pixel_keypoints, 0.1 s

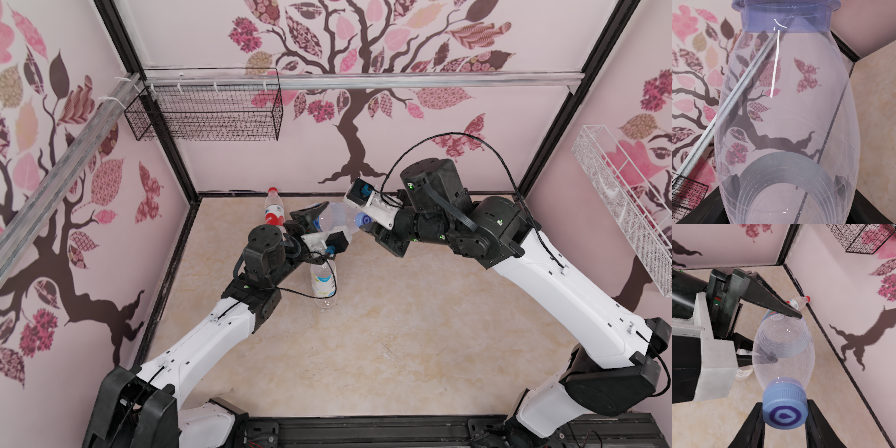R 63 -5 653, -58 -4 81, 43 -86 27, 30. L -11 -7 744, 65 -56 51, 43 83 36, 67. Camera 874, -1 -65 -76

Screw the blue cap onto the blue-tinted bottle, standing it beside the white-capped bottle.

R577501519523510513537486520 L455546500499509490490481510
